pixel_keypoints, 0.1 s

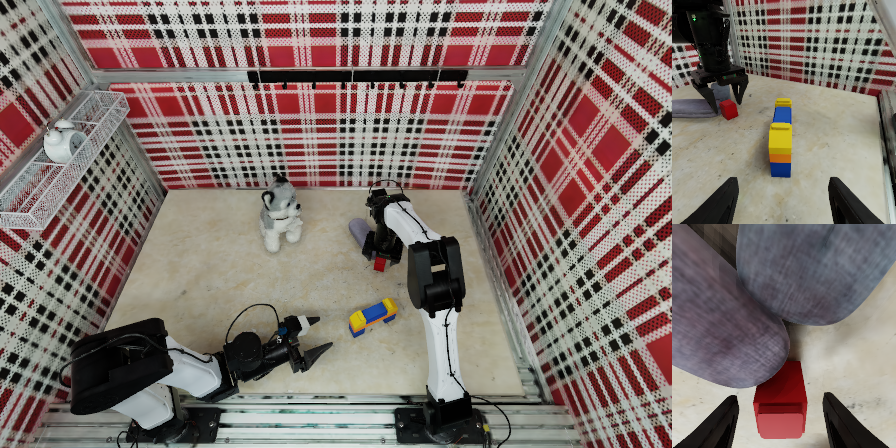R 136 109 1003, 0 63 77, 96 23 -18, 59. L -36 257 779, 88 -27 38, 45 69 -56, 66. Camera 887, -1 -63 -78

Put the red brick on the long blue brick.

R549521506531552506558562504 L436694500492685503478641497
